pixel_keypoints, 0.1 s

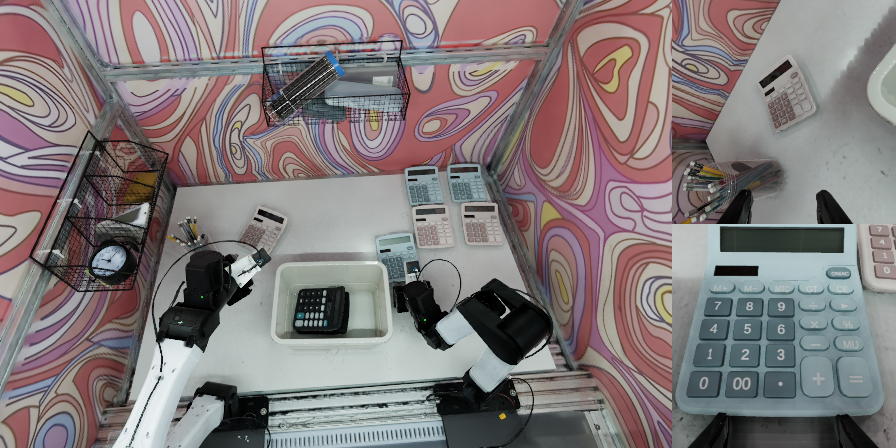R 205 176 1063, -11 -36 93, 99 -14 7, 55. L -229 97 860, 10 -33 94, 58 79 21, 35. Camera 997, -2 -56 -83

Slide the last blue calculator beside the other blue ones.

R579609513553578511580572510 L384599500413576501396545499
